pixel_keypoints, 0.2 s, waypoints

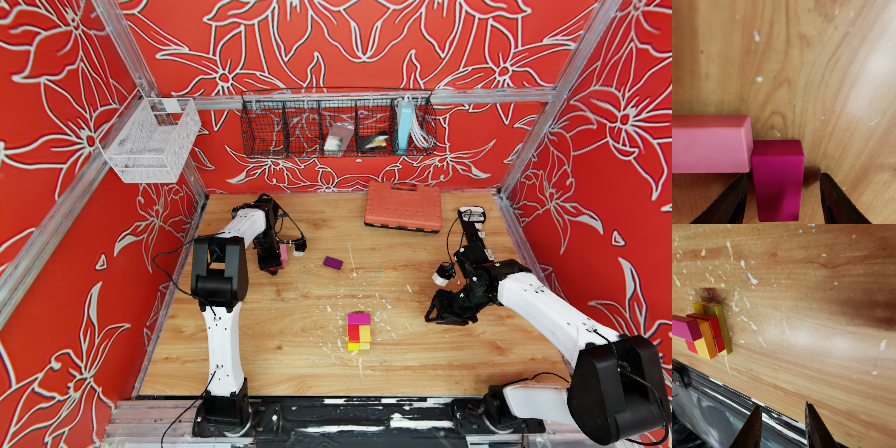R 249 241 790, -45 58 68, 89 29 34, 33. L -203 132 997, 2 65 76, 23 74 -64, 50. Camera 869, -2 -63 -78

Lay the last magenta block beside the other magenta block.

R632612500590638501604644498 L430527500440576498436545503
